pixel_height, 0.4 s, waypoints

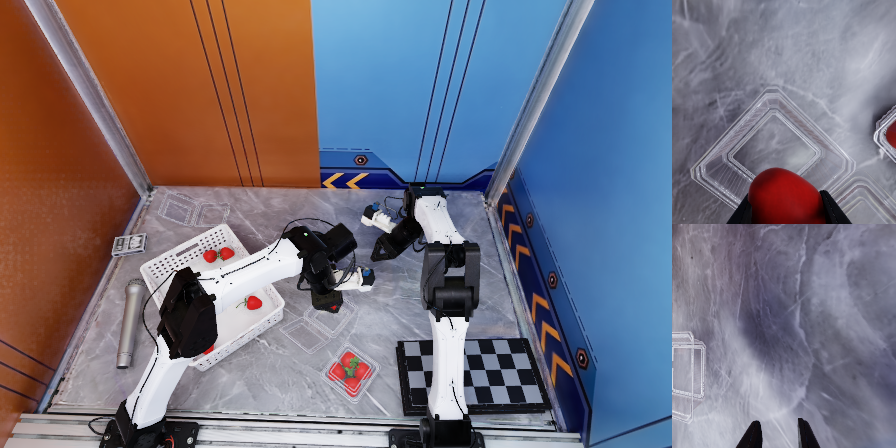R 104 841 581, -57 82 -5, 55 42 73, 22. L -15 831 436, 22 97 -3, 12 -6 -99, 37. Camera 920, -1 77 64, 100 1 0

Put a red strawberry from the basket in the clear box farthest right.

R378259079493500502501 L335302079502498499489
